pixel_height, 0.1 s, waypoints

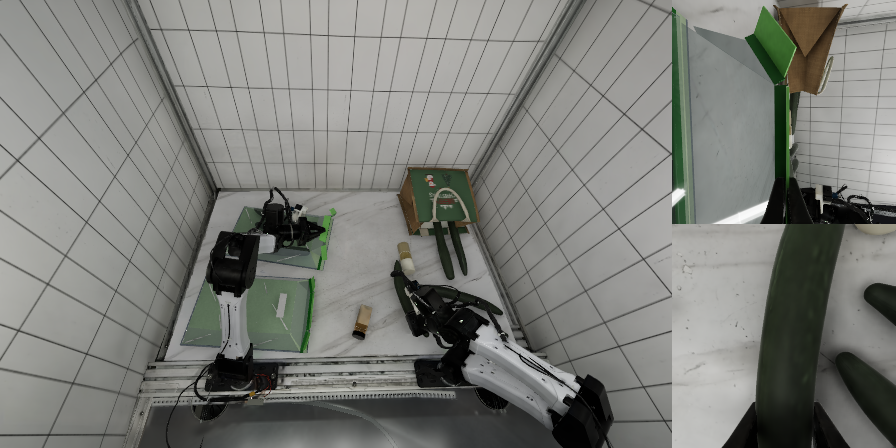R 276 867 298, -14 90 42, 94 -1 34, 34. L -24 810 590, 95 21 24, 22 -97 -3, 1. Camera 909, 3 79 61, 100 -3 0

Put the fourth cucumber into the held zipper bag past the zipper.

R410300101506467505473 L322231097499501499499
